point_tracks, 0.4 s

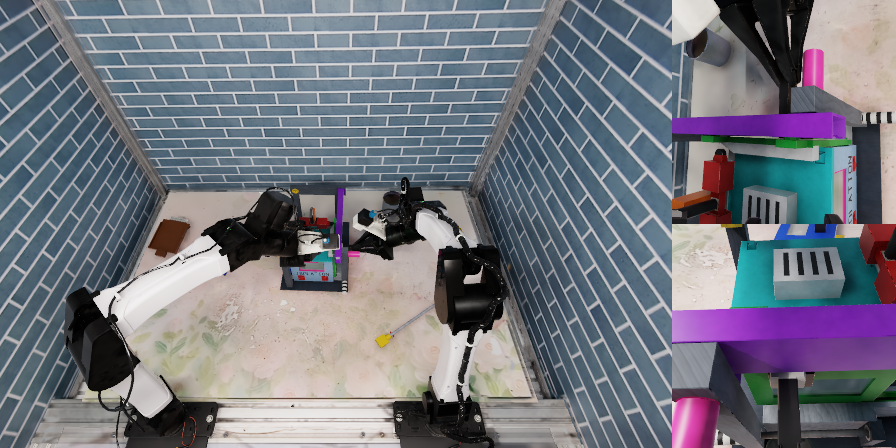R 59 62 879, -85 30 43, 5 -77 64, 9. L -51 53 784, 56 11 82, 1 99 -14, 31. Camera 875, -2 -63 -78
0: (399.3, 234.2, 0.828)
1: (357.8, 251.3, 0.870)
2: (357.9, 242.6, 0.888)
10: (280.2, 242.9, 0.686)
11: (315.0, 256.3, 0.781)
12: (314.9, 235.3, 0.788)

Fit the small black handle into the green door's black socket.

0: (394.2, 233.8, 0.829)
1: (353.3, 249.4, 0.876)
2: (353.5, 243.3, 0.889)
10: (280.2, 242.9, 0.686)
11: (315.1, 256.4, 0.781)
12: (314.9, 235.1, 0.788)
